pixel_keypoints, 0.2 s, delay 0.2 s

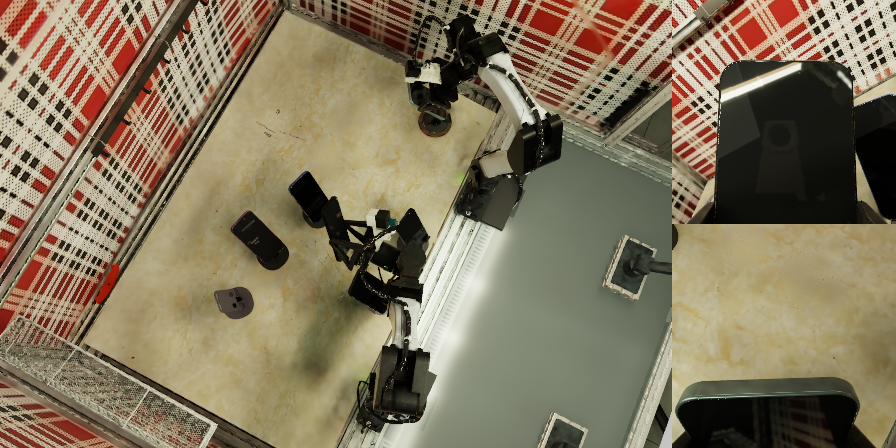R 216 -326 1482, -59 28 76, -4 -95 31, 72. L 14 23 1359, -88 -45 14, 40 -57 72, 71. Camera 1563, 0 -25 -97

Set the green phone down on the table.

R601287470574333487578308480 L552550500510505489502524511
